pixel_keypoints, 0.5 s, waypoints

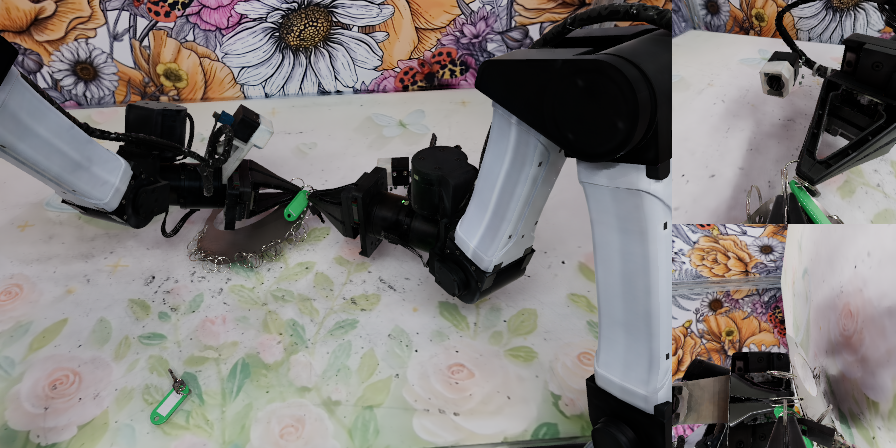R -22 -34 651, -85 -25 47, 12 77 63, 2. L -62 -43 662, 96 4 29, 19 65 -74, 2. Camera 512, -2 -71 -71

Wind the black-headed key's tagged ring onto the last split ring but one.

R564500504483462508485477503 L365446504457461506455449501
